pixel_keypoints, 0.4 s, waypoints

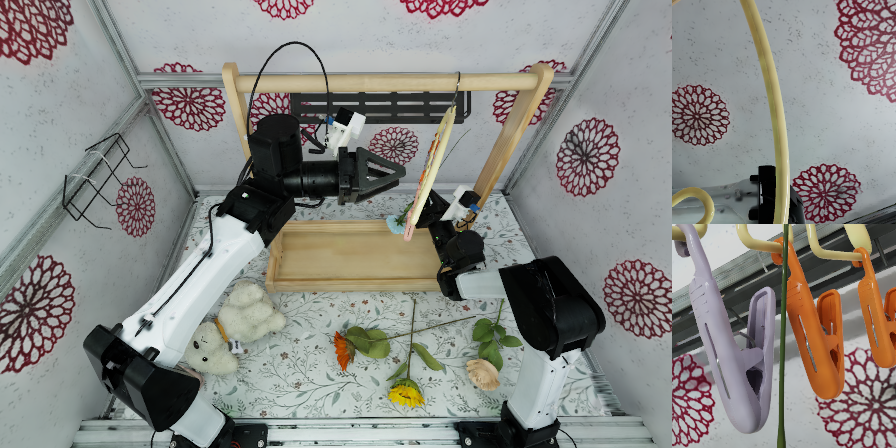R 228 -84 772, -26 -92 30, 84 -6 54, 1. L 90 -75 487, 100 -3 4, 3 -18 -98, 41. Camera 798, 0 -64 -77

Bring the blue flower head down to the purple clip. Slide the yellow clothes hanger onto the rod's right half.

R607516500588451503591451497 L511428497592417503580434493
